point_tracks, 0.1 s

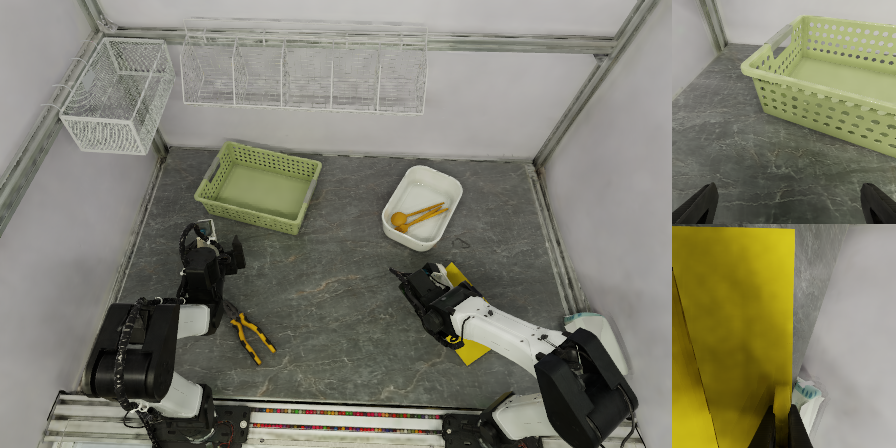R 318 166 910, 68 -13 73, 45 -71 -54, 8. L -295 46 980, -16 -58 80, 99 -11 12, 91. Camera 944, 2 -53 -85
0: (451.2, 312.2, 0.823)
1: (471.9, 300.8, 0.918)
2: (479.8, 293.2, 0.903)
10: (211.4, 276.2, 0.884)
11: (238.8, 240.2, 0.987)
12: (192.4, 245.5, 0.974)

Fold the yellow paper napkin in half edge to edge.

0: (445.2, 314.9, 0.835)
1: (469.4, 299.2, 0.924)
2: (474.8, 294.2, 0.911)
10: (211.4, 276.1, 0.884)
11: (238.8, 240.1, 0.987)
12: (192.3, 245.4, 0.974)
